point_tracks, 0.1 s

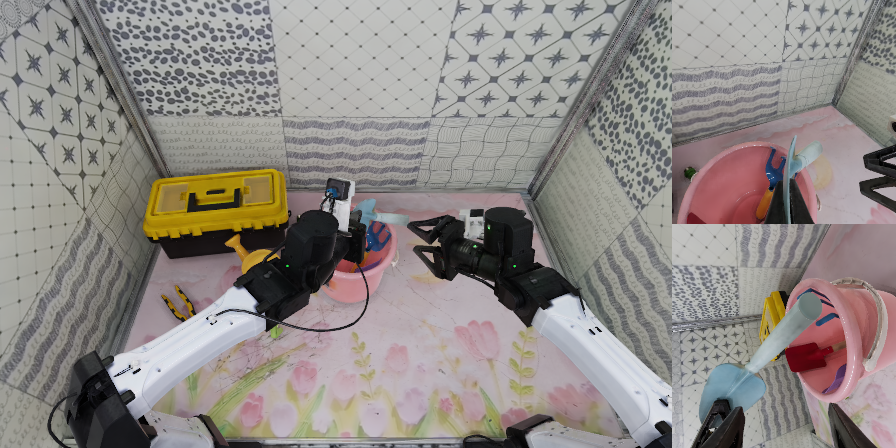R 160 28 753, -68 -26 69, 28 77 57, 62. L 37 -14 718, 45 -51 73, 89 26 -37, 4. Camera 889, 0 -63 -78
0: (473.3, 257.5, 0.670)
1: (413.6, 222.0, 0.729)
2: (420.4, 253.4, 0.776)
10: (325.6, 252.5, 0.630)
11: (361.4, 218.2, 0.714)
12: (350.0, 215.0, 0.723)

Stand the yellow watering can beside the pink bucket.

0: (458.8, 283.6, 0.672)
1: (398.6, 247.5, 0.727)
2: (415.0, 265.0, 0.785)
10: (309.4, 244.1, 0.604)
11: (338.9, 222.0, 0.709)
12: (329.2, 218.0, 0.713)
